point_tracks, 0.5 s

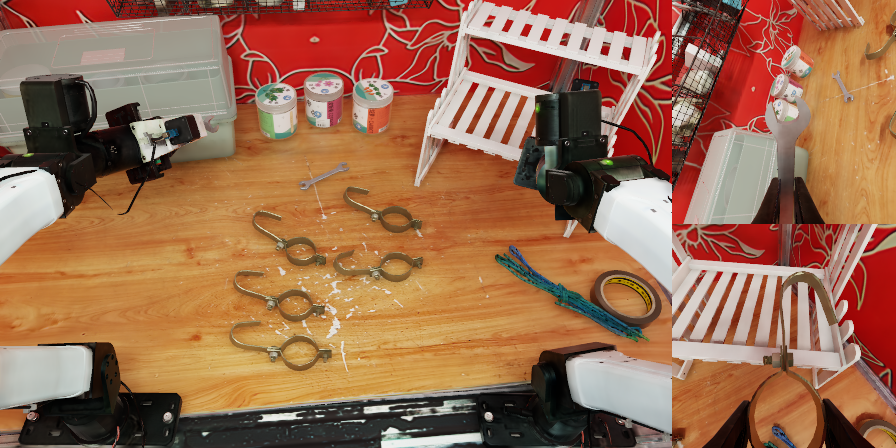R 321 -89 753, 34 -22 92, 92 27 -28, 50. L -226 -134 754, 55 -34 76, 26 94 22, 10. Camera 708, 1 -65 -76
0: (560.4, 173.6, 0.643)
1: (531.0, 157.5, 0.763)
2: (580.7, 169.1, 0.743)
10: (109.2, 151.4, 0.663)
11: (185.5, 142.7, 0.757)
12: (178.6, 122.5, 0.750)

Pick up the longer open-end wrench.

0: (563.9, 166.2, 0.639)
1: (554.1, 148.8, 0.749)
2: (574.4, 154.5, 0.740)
10: (109.2, 151.4, 0.663)
11: (184.3, 139.3, 0.756)
12: (179.8, 125.9, 0.752)
